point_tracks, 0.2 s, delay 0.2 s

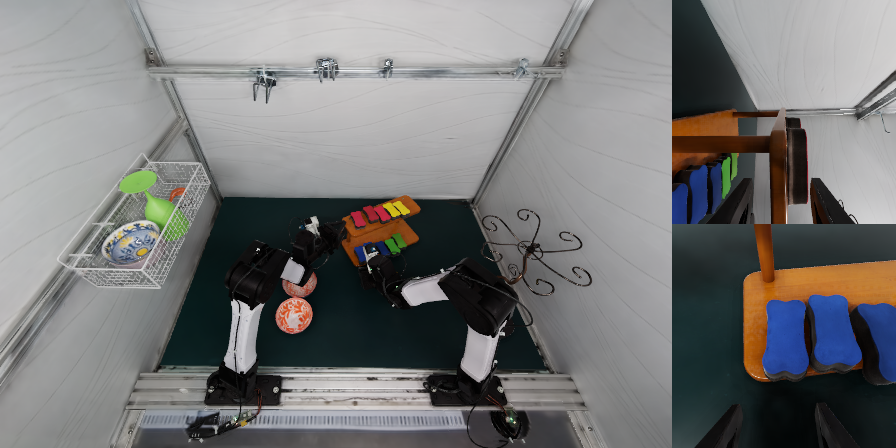R 113 160 978, -26 -18 95, 95 -24 21, 50. L 23 13 962, 69 -55 48, 2 -64 -77, 39. Camera 875, 0 -66 -75
0: (381.2, 281.2, 0.864)
1: (358.3, 271.2, 0.970)
2: (376.2, 265.8, 0.985)
10: (318.1, 247.6, 0.904)
11: (342.9, 222.2, 0.939)
12: (342.2, 232.8, 0.984)

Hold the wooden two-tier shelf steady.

0: (381.2, 280.6, 0.873)
1: (358.6, 270.4, 0.979)
2: (376.2, 265.1, 0.994)
10: (322.1, 245.9, 0.915)
11: (346.4, 221.3, 0.953)
12: (345.2, 232.1, 0.998)
